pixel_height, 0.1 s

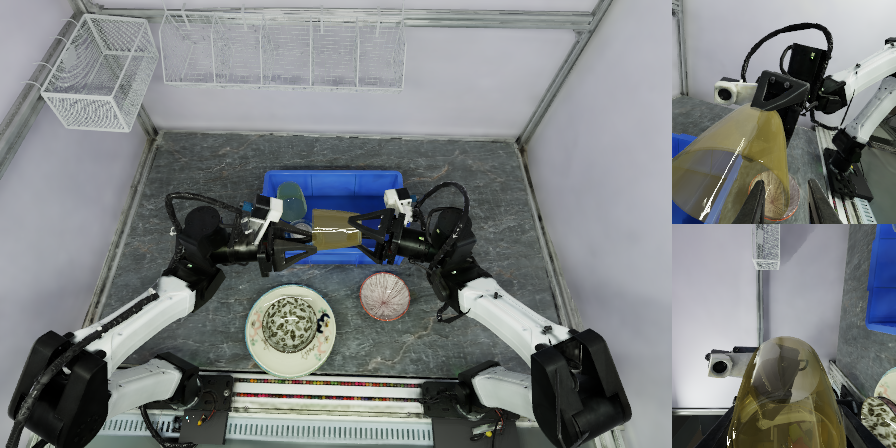R 40 662 373, -96 1 27, 2 100 1, 65. L -47 649 336, 100 1 7, 7 -24 -97, 28. Camera 930, 1 86 50, 100 -1 0

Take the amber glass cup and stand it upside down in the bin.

R361234250495502490460 L291246280489500498501
